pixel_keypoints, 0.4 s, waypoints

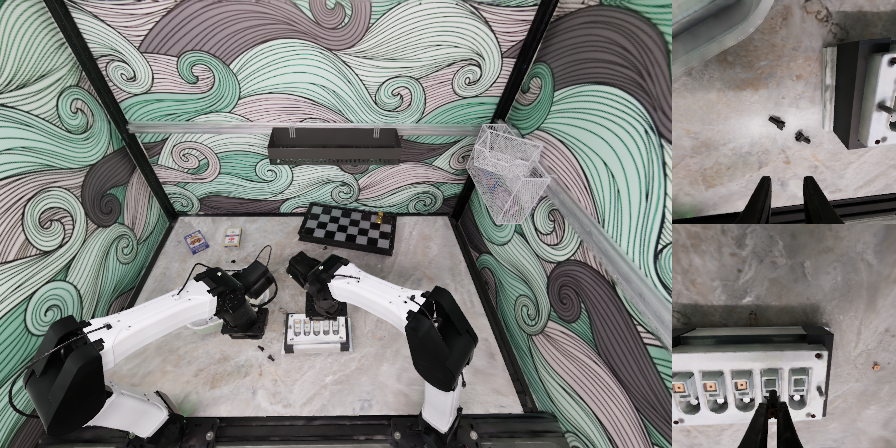R -25 242 799, -1 55 84, 100 -1 2, 7. L -208 285 765, 8 66 75, 100 -2 -9, 23. Camera 854, 1 -69 -72

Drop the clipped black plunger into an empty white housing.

R490611500487634500494634500 L405638503425673500406672494
